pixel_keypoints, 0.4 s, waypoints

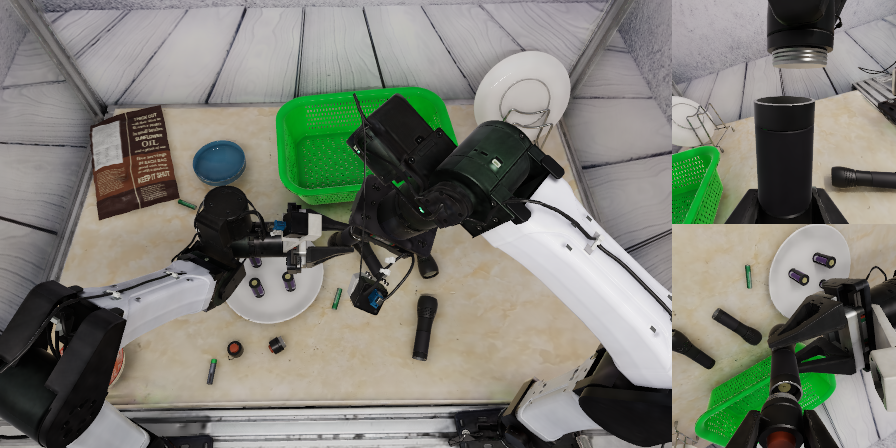R 46 9 577, -31 21 93, -89 -41 -21, 25. L 14 23 669, 100 0 5, 1 97 -23, 27. Camera 800, -1 -49 -87

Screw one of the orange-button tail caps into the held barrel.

R575477498539511494526503503 L432522501509532506508513496
